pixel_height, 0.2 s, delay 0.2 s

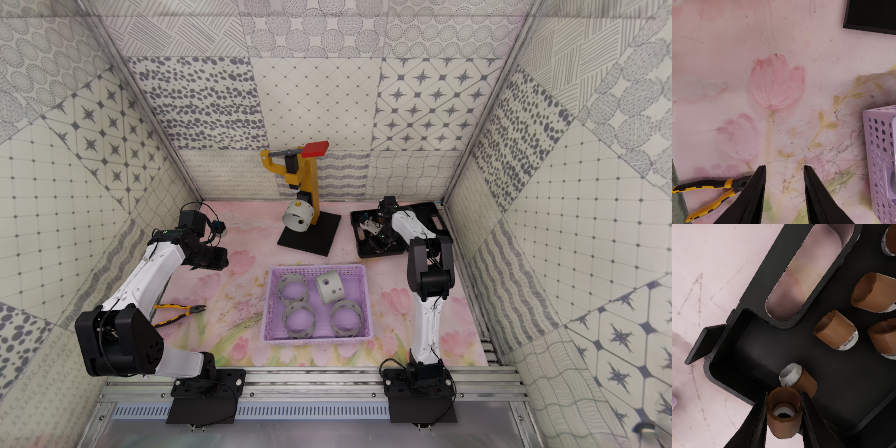R 168 845 573, -17 97 17, 73 1 68, 27. L -376 741 436, 6 95 32, 99 -1 -14, 33. Camera 895, 0 78 63, 100 -1 0

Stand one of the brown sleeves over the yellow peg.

R367230137531506518473 L221263154500500500499
